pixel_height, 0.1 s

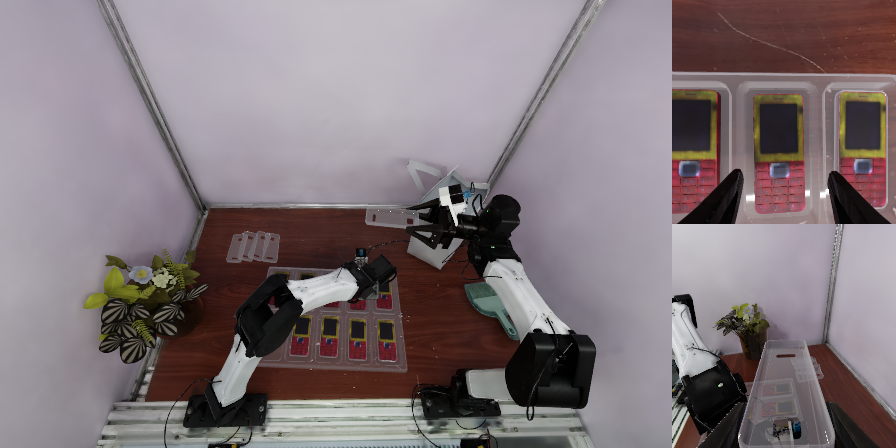R 197 515 456, -99 0 15, 15 2 99, 55. L 103 837 448, 8 88 48, 100 -7 -5, 62. Camera 903, 2 76 65, 100 -3 0

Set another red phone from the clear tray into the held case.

R412220387500500500459 L360288054502497503499
